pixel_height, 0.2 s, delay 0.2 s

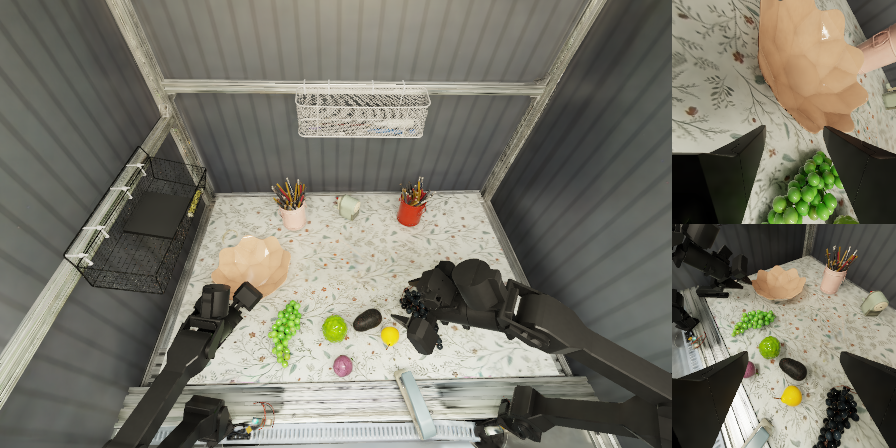R 147 584 263, -66 62 42, 53 0 85, 86. L -267 775 329, 2 75 66, 66 -51 55, 52. Camera 882, 0 78 63, 100 0 0

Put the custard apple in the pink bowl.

R405300298 L277313112489569529511
